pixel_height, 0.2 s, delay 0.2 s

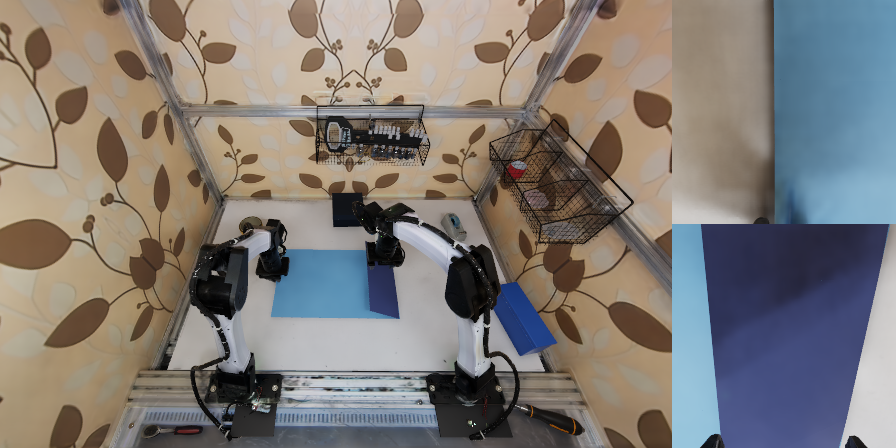R 145 775 477, -1 100 3, 100 1 2, 54. L -207 864 478, 0 100 -2, 100 0 -1, 8. Camera 881, 0 76 64, 100 0 0

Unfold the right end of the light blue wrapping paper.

R372274064495503498501 L277279017500500500492
